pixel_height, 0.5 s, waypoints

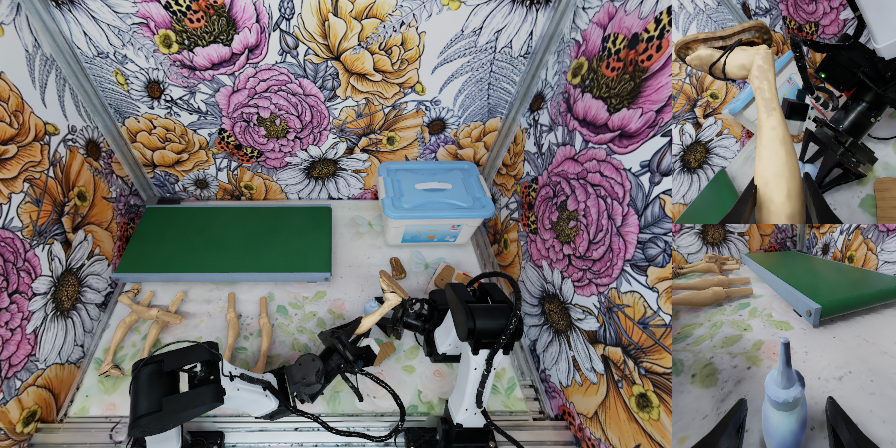R 105 861 422, -89 21 41, 42 -1 91, 55. L 58 741 321, 67 3 74, 57 62 -54, 30. Camera 901, 0 76 65, 100 0 0

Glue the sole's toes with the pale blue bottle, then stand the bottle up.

R375309041500501500488 L362326160500500499470
